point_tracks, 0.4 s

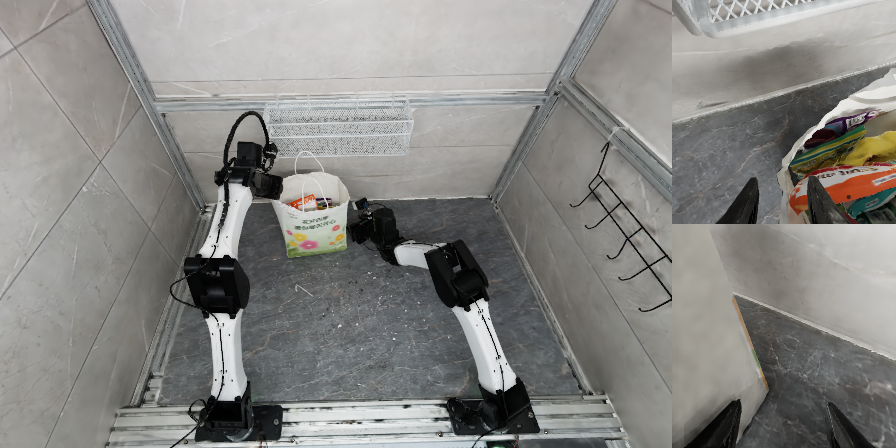R 62 -10 1099, -54 -36 76, 81 -45 37, 60. L -187 -109 945, 19 -2 98, 97 19 -18, 33. Camera 903, -1 -64 -77
0: (375.2, 234.1, 1.008)
1: (344.5, 226.3, 1.084)
2: (362.3, 216.3, 1.114)
10: (257.6, 184.0, 0.827)
11: (282.7, 189.8, 0.940)
12: (266.6, 186.9, 0.950)

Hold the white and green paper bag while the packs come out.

0: (375.2, 234.1, 1.008)
1: (344.6, 226.3, 1.084)
2: (362.3, 216.3, 1.114)
10: (257.5, 184.3, 0.831)
11: (281.9, 190.0, 0.945)
12: (266.0, 187.4, 0.953)
